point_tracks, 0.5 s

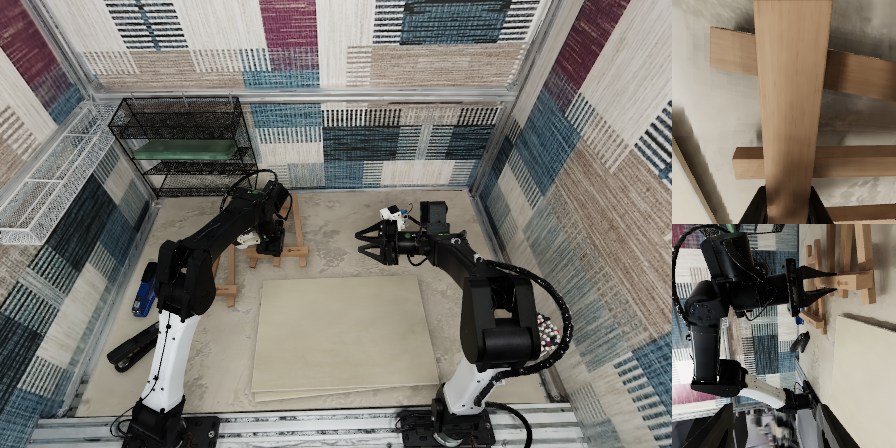R 66 47 833, -97 2 25, 19 66 73, 54. L -175 77 994, 8 53 84, 1 -85 53, 23. Camera 879, -1 -63 -78
0: (412.0, 242.9, 0.804)
1: (360.4, 233.4, 0.806)
2: (364.5, 251.9, 0.860)
10: (266.9, 229.1, 0.893)
11: (277.8, 243.7, 1.006)
12: (276.2, 256.4, 0.983)

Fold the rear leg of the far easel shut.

0: (412.0, 242.9, 0.804)
1: (360.3, 233.4, 0.806)
2: (364.5, 252.0, 0.861)
10: (265.0, 236.2, 0.900)
11: (272.7, 256.0, 1.003)
12: (272.0, 261.8, 0.991)
